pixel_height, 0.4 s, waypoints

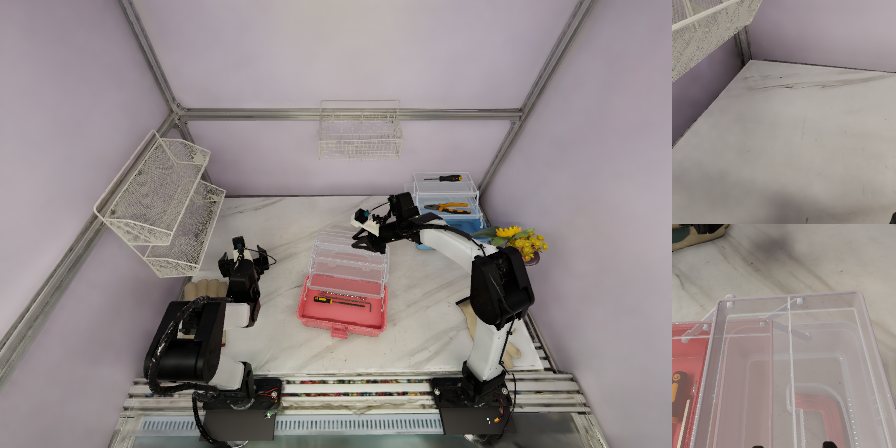R 68 714 503, -82 56 11, 14 2 99, 27. L -296 748 483, -36 25 90, 93 11 34, 92. Camera 877, 0 78 63, 100 -1 0

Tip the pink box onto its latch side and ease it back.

R351250112500502499499 L243252130
